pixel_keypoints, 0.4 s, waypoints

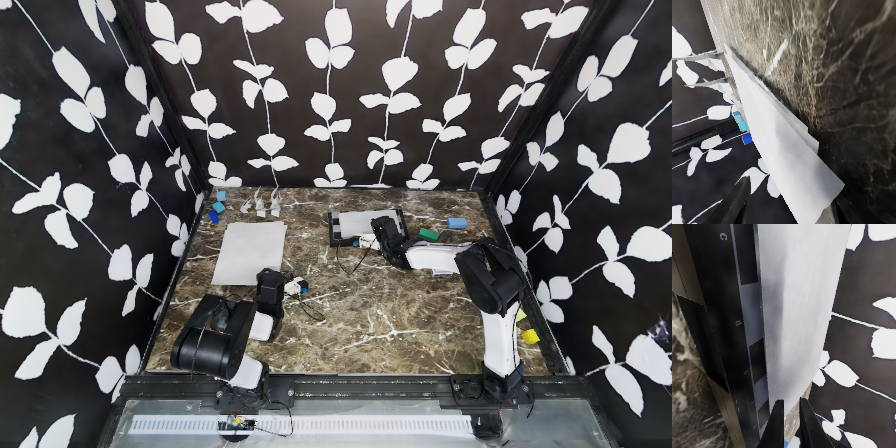R 166 27 1031, 3 -29 96, -8 -96 -29, 12. L -217 172 940, -29 -34 89, -4 94 34, 56. Camera 885, 2 -62 -79

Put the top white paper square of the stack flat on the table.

R552527491547512489547503491 L435612499432591495431568501
